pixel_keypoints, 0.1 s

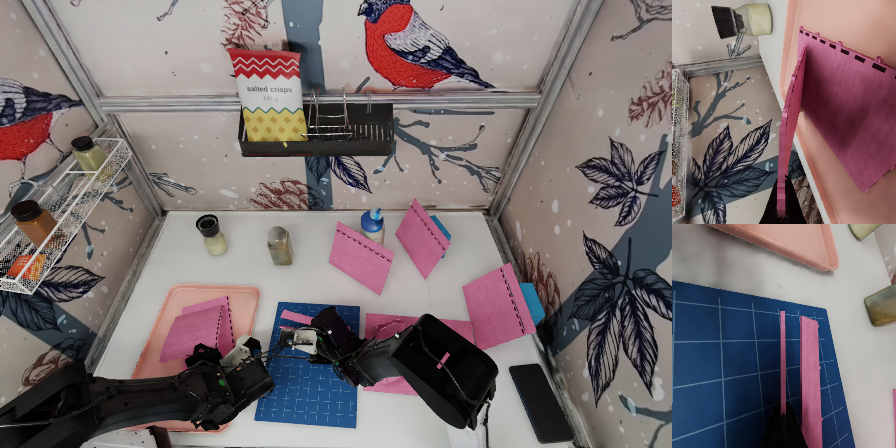R -71 282 898, -53 1 85, 18 -98 13, 2. L -312 288 798, -55 -35 76, 11 87 48, 2. Camera 875, -2 -67 -74

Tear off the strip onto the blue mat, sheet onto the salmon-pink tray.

R494680502468671500472648502 L380750526366697517364691521
